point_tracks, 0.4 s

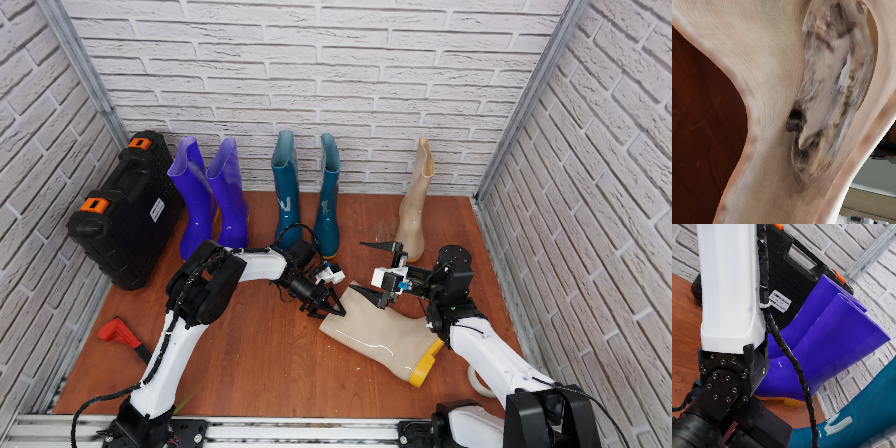R 53 88 722, -94 -24 22, 24 -97 -3, 90. L 3 235 890, 80 59 -5, 32 -51 -80, 52. Camera 868, 4 -64 -77
0: (417.8, 281.8, 0.695)
1: (354.7, 290.8, 0.723)
2: (367.4, 240.6, 0.720)
10: (300.3, 286.7, 0.897)
11: (341.7, 310.3, 0.862)
12: (332.7, 318.6, 0.919)

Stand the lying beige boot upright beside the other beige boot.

0: (417.8, 281.9, 0.695)
1: (354.6, 291.0, 0.723)
2: (367.4, 240.6, 0.720)
10: (300.2, 283.0, 0.886)
11: (339.4, 309.1, 0.873)
12: (337.0, 311.2, 0.890)
